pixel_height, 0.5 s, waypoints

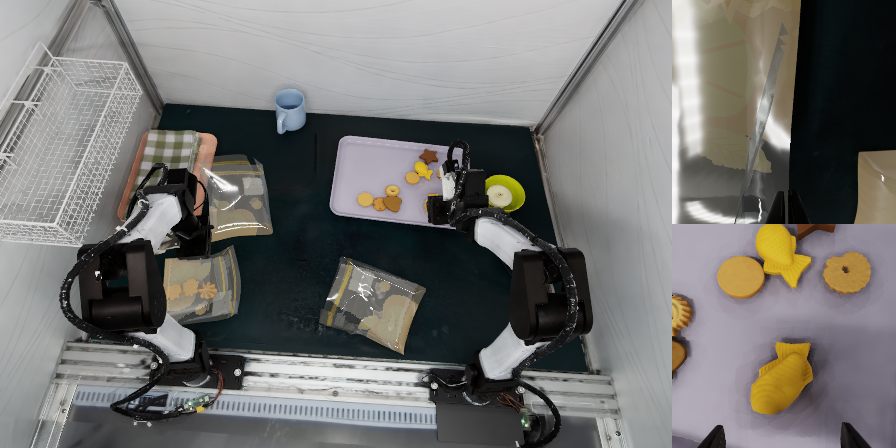R 284 893 528, -9 78 63, 99 1 12, 58. L -300 911 400, 4 100 0, -8 1 100, 2. Camera 961, 2 88 47, 100 -2 0

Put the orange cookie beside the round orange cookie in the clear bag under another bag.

R441205067500500500501 L203254040499501503512
